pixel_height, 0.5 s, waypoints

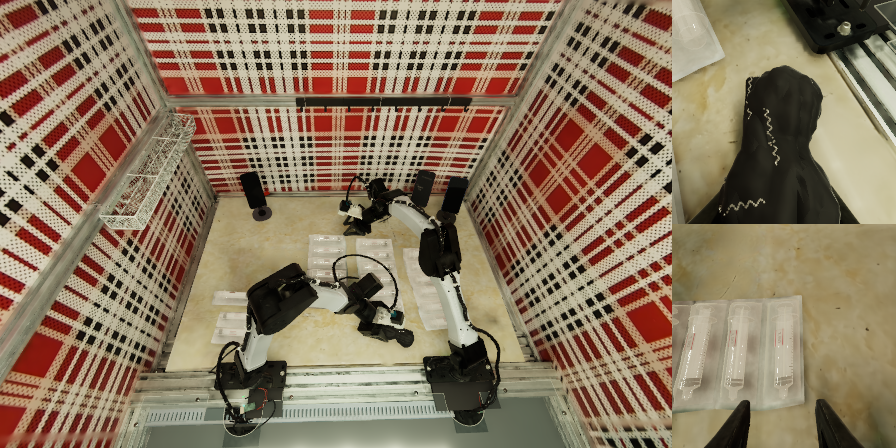R 55 827 634, -74 67 -2, 0 2 100, 46. L 178 896 274, 68 66 -32, -41 -2 -91, 55. Camera 910, 1 78 62, 100 -2 0

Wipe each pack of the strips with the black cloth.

R347228083500500500499 L388330021500500498460
